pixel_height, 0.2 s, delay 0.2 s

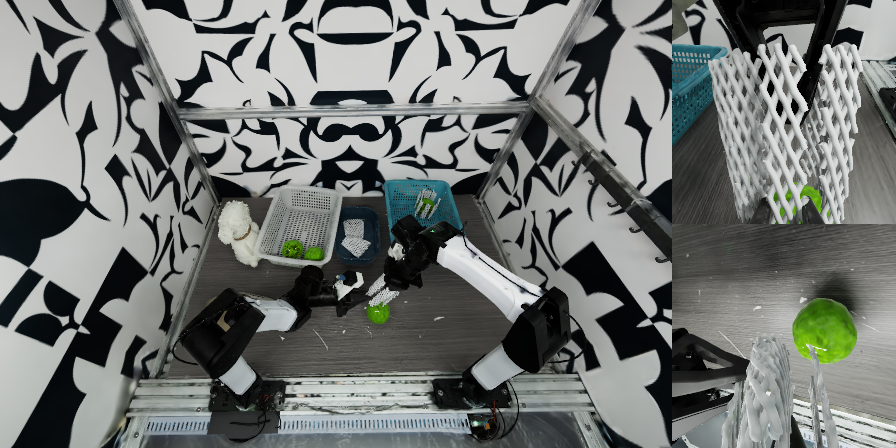R 142 735 364, -41 91 -9, 91 40 -10, 0. L 86 770 358, 97 20 13, 13 -2 -99, 14. Camera 907, 0 78 63, 100 0 0

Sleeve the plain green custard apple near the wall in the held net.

R385288164500503501500 L367295138500500500495
